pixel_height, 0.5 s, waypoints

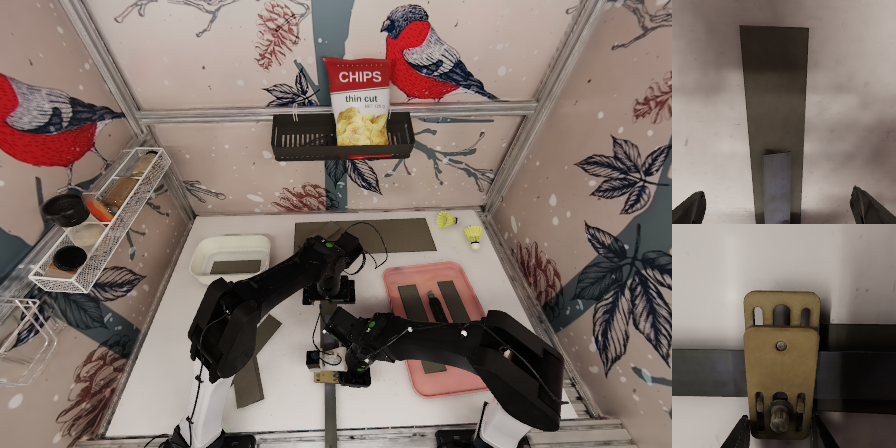R 15 794 216, -30 95 -8, -3 8 100, 33. L -24 735 389, 0 100 9, 100 0 2, 83. Camera 811, -1 73 68, 100 1 0

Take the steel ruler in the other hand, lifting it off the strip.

R344372037507501496486 L326310072487499503490
